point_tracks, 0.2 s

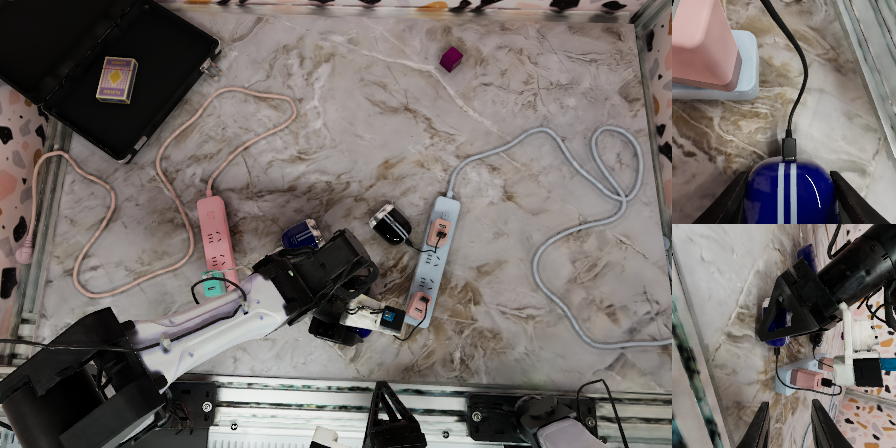R 65 248 621, -14 -68 72, 10 -74 -67, 29. L 43 164 727, 53 45 72, -31 89 -33, 57. Camera 769, -1 -23 -97
0: (401.2, 489.6, 0.534)
1: (378.1, 403.9, 0.637)
2: (383.8, 388.1, 0.604)
10: (322.3, 297.9, 0.641)
11: (354.8, 343.6, 0.714)
12: (367.8, 299.8, 0.740)

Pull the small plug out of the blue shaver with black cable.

0: (399.1, 480.8, 0.542)
1: (376.7, 397.3, 0.644)
2: (382.2, 381.7, 0.613)
10: (316.8, 284.7, 0.638)
11: (344.4, 348.2, 0.683)
12: (362.2, 317.4, 0.714)
